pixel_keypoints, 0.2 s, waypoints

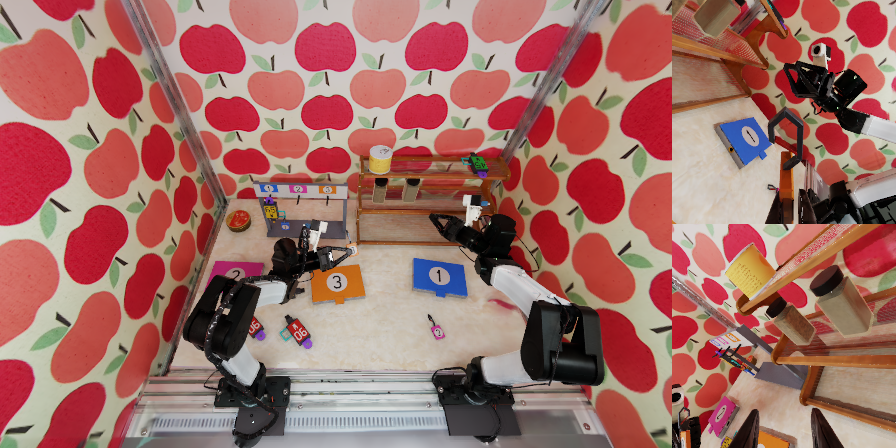R 304 -18 838, -64 -51 58, 62 10 78, 35. L 33 83 807, 97 -21 15, 15 -4 -99, 7. Camera 889, 0 -64 -77

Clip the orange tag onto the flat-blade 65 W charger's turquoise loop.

R628528493588497466590498466 L474553500516544488515543478
